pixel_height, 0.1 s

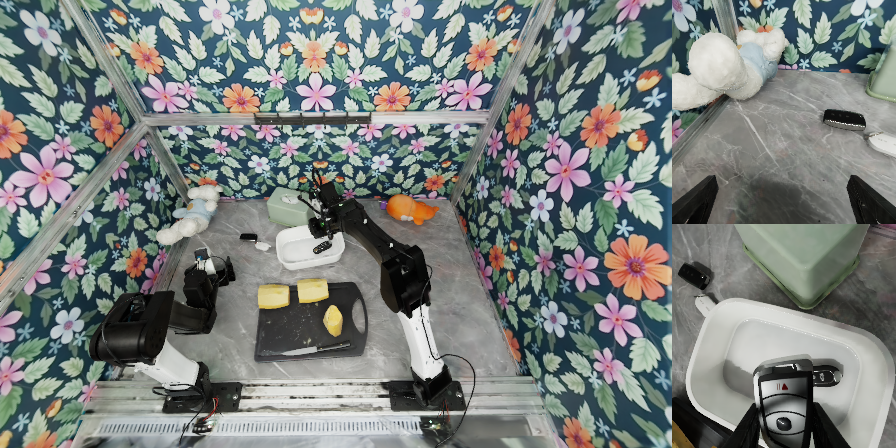R -69 749 583, -40 84 37, 85 19 50, 36. L -419 802 488, -22 27 94, 97 7 21, 93. Camera 889, 0 78 63, 100 1 0

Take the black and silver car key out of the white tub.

R330232139500478493494
